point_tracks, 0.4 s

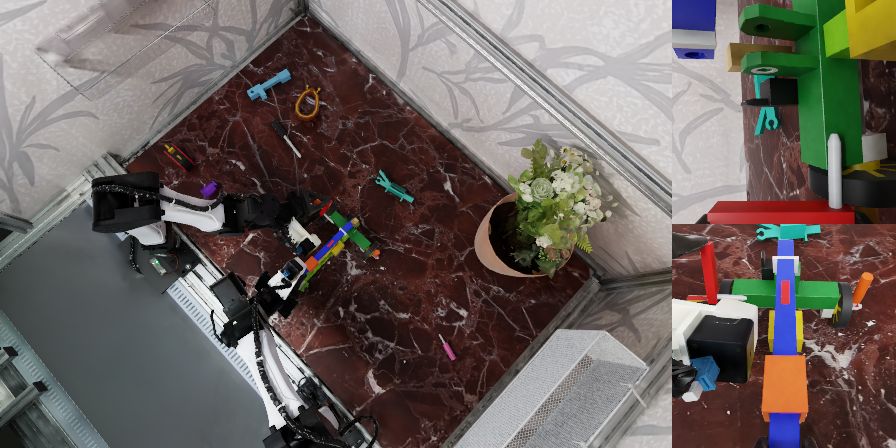R -85 119 1023, 57 -44 69, 72 67 -17, 14. L -38 -41 1112, 88 -16 45, -34 46 82, 61. Camera 1166, 0 -21 -98
0: (263.8, 304.9, 0.940)
1: (294.0, 270.5, 1.026)
2: (304.3, 280.5, 1.021)
10: (276.1, 214.8, 1.058)
11: (316.0, 215.4, 1.145)
12: (325.9, 199.4, 1.079)

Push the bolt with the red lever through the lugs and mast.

0: (263.2, 303.8, 0.940)
1: (294.2, 271.6, 1.027)
2: (300.4, 277.5, 1.024)
10: (279.0, 213.8, 1.044)
11: (323.8, 210.0, 1.106)
12: (327.7, 201.6, 1.072)
